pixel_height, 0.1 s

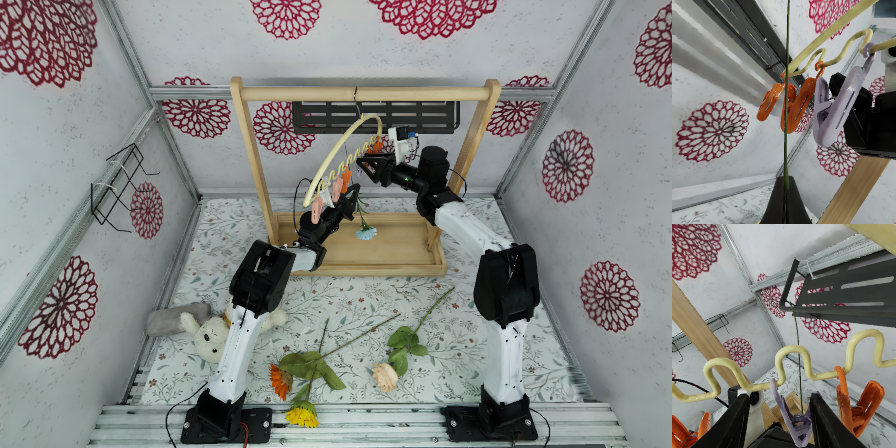R 80 549 677, -86 -2 51, 46 41 79, 47. L 60 652 678, 63 -37 68, 46 -53 -71, 1. Camera 891, 0 77 64, 100 0 0

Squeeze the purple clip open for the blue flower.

R363163325495502499501 L355186250502499500499
